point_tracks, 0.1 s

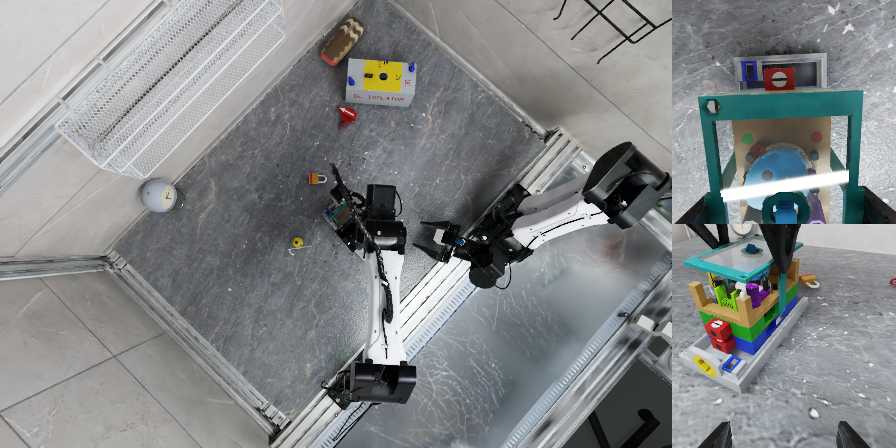R 231 30 855, -89 -30 35, 35 -94 7, 60. L 53 -2 815, -21 -9 97, 75 -65 10, 79. Camera 928, 0 -7 -100
0: (467.4, 249.9, 0.814)
1: (416.7, 249.1, 0.853)
2: (426.5, 221.2, 0.858)
10: (371.5, 228.0, 0.698)
11: (370.7, 210.8, 0.820)
12: (342.1, 235.9, 0.810)

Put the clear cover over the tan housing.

0: (467.4, 249.9, 0.814)
1: (416.7, 248.9, 0.853)
2: (426.4, 221.3, 0.858)
10: (371.5, 227.8, 0.702)
11: (365.1, 216.8, 0.823)
12: (348.6, 231.2, 0.816)
